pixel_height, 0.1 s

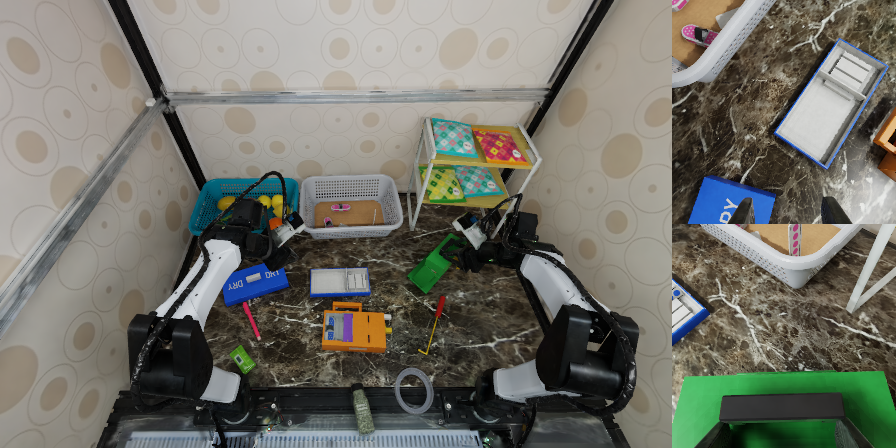R 336 704 487, -56 64 54, 71 2 71, 60. L -123 686 462, 51 78 37, 59 -1 -81, 37. Camera 875, 0 77 64, 100 0 0

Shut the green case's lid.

R453247177503500499485 L291253189500500500501
